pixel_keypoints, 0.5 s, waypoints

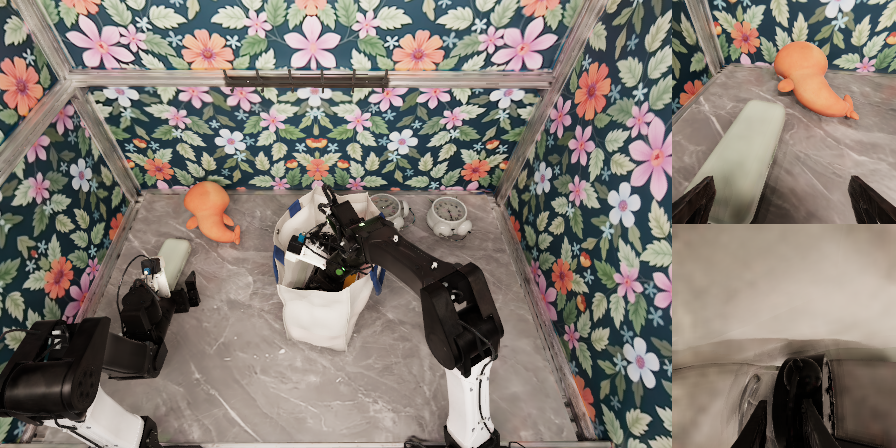R -63 152 878, -67 59 46, 18 -47 86, 25. L -393 129 939, -10 -55 83, 99 -8 7, 92. Camera 900, 0 -64 -77

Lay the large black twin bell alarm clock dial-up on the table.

R508558501470609506474593499 L324635500
